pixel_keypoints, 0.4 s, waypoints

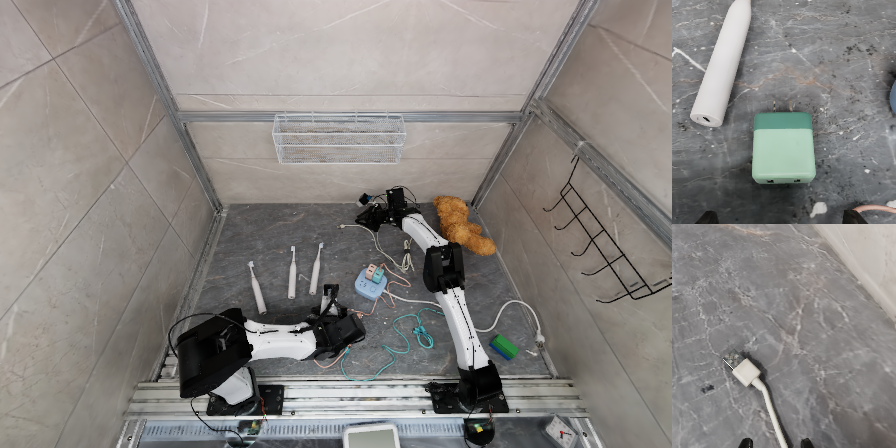R 95 -20 1109, -78 7 62, 40 -71 59, 22. L -21 266 856, -3 -20 98, 100 -1 3, 57. Camera 886, 1 -65 -76

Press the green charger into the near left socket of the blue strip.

R542496530515504531519494530 L496651544508619539481621538
